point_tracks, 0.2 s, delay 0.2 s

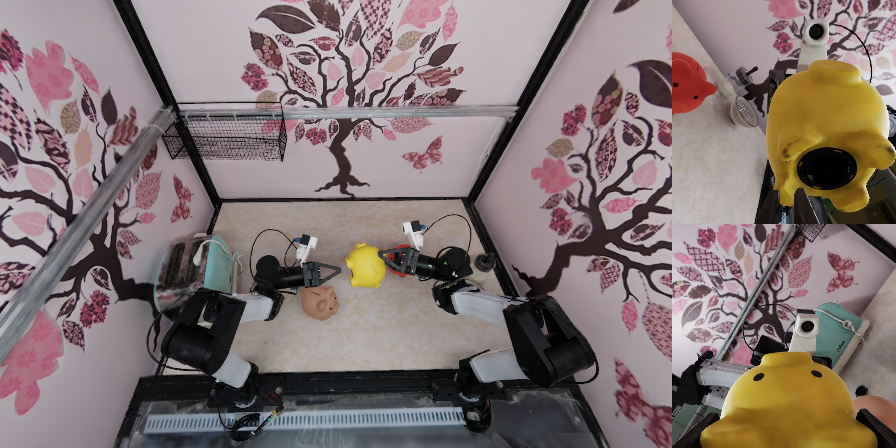R 120 83 735, -97 -24 3, 0 12 99, 80. L 1 132 760, 99 -13 5, 2 -18 -98, 8. Camera 883, 0 -65 -76
0: (423.5, 265.5, 0.731)
1: (383.3, 254.7, 0.685)
2: (377.4, 254.7, 0.785)
10: (293.9, 277.1, 0.755)
11: (336.6, 271.1, 0.747)
12: (336.4, 271.1, 0.774)

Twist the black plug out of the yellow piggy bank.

0: (423.0, 266.7, 0.739)
1: (382.2, 253.8, 0.715)
2: (379.0, 254.2, 0.774)
10: (293.6, 277.9, 0.749)
11: (336.5, 271.8, 0.737)
12: (336.5, 271.3, 0.764)
